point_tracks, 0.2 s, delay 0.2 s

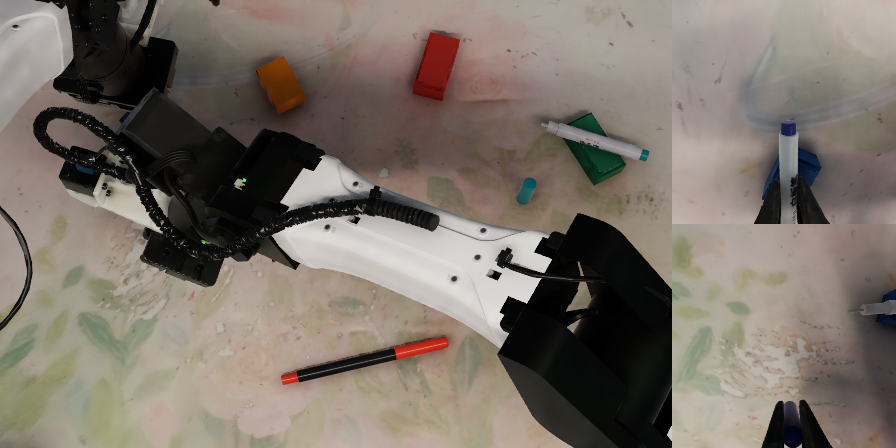R -154 8 839, -46 15 87, 29 -91 31, 12. L -192 -130 908, 7 13 99, 97 21 -10, 10. Camera 855, -3 -33 -94
0: (212.7, 210.9, 0.735)
1: (161.1, 248.1, 0.835)
2: (173.0, 216.6, 0.844)
10: (102.5, 54.3, 0.789)
11: (156.1, 95.1, 0.907)
12: (127.0, 89.2, 0.909)

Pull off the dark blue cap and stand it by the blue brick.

0: (212.7, 210.9, 0.735)
1: (163.3, 242.2, 0.836)
2: (170.8, 222.3, 0.842)
10: (104.0, 65.2, 0.795)
11: (154.3, 99.1, 0.913)
12: (135.3, 94.9, 0.915)
